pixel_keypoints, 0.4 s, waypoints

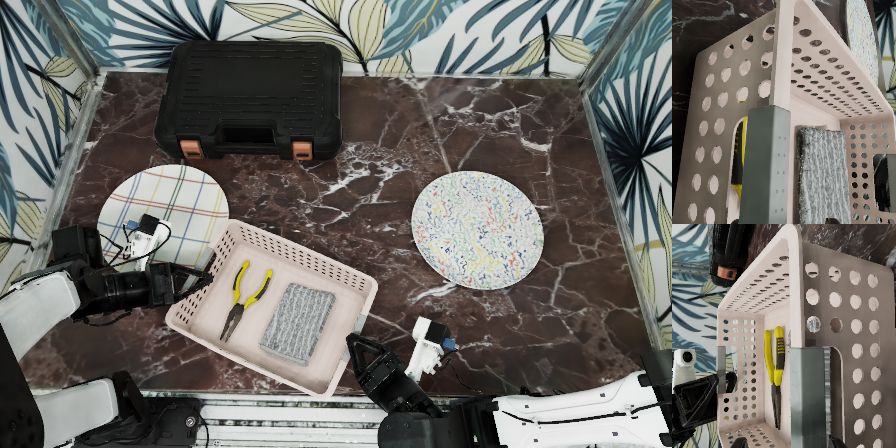R 34 188 695, -55 -52 65, 37 55 75, 36. L -226 94 753, 82 -7 56, 54 -19 -82, 36. Camera 800, 0 -44 -90

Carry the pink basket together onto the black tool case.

R571762525514665522528685525 L288599500370580503361585498
